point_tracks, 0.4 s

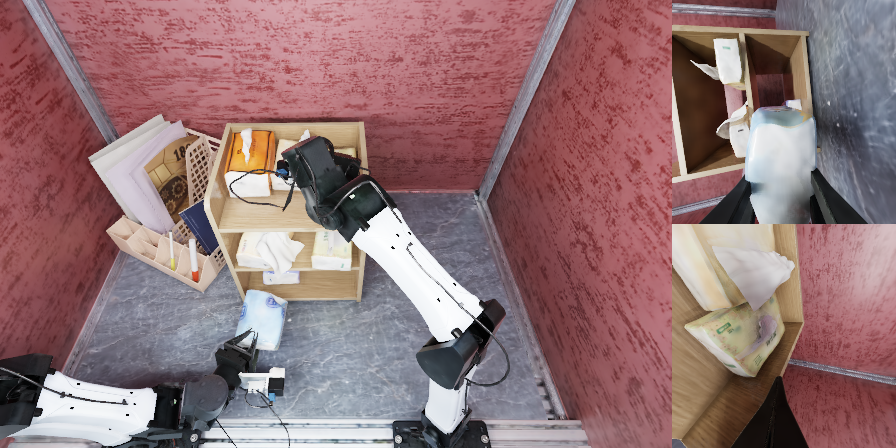R 19 -108 716, 20 -43 88, 17 -87 -47, 0. L -180 254 802, 38 -56 74, -9 77 63, 43. Camera 905, 0 -64 -77
0: (333.5, 191.1, 0.610)
1: (344.9, 174.3, 0.721)
2: (346.8, 164.8, 0.711)
10: (221.2, 386.7, 0.714)
11: (255.3, 346.5, 0.822)
12: (253.9, 330.4, 0.783)

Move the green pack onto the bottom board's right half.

0: (334.9, 173.9, 0.652)
1: (344.7, 162.9, 0.764)
2: (346.3, 153.6, 0.756)
10: (221.2, 386.7, 0.714)
11: (255.3, 345.8, 0.820)
12: (253.9, 331.2, 0.784)
